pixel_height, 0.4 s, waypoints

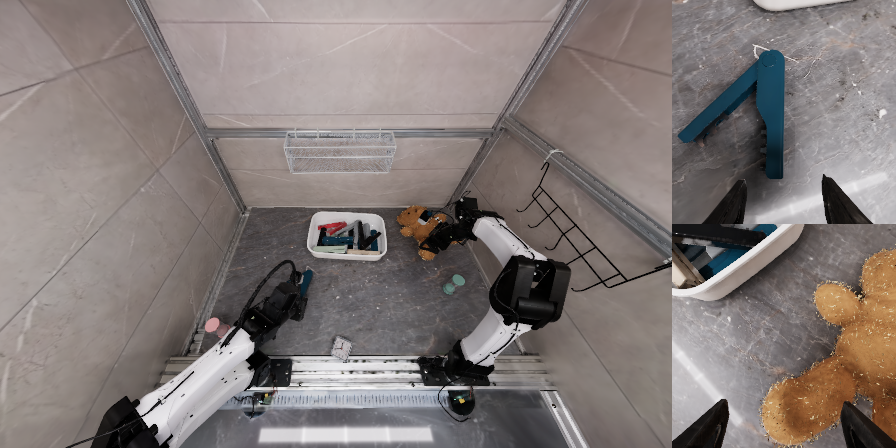R 371 660 467, -36 87 33, 69 1 72, 79. L -138 726 256, 18 79 58, 96 -2 -28, 51. Camera 801, 0 76 64, 100 0 0

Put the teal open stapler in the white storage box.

R427241141500500500501 L302294020500504503501
